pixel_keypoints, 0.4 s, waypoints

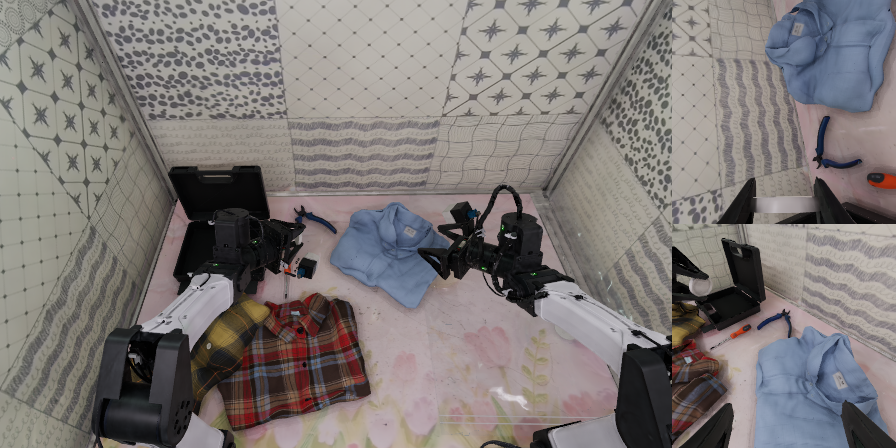R 210 37 842, -71 -25 66, 66 -56 50, 80. L -84 26 874, 63 -27 72, -17 86 47, 43. Camera 893, -1 -64 -77

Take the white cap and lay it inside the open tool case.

R668576494605555532644527511 L407537493435533512440499527
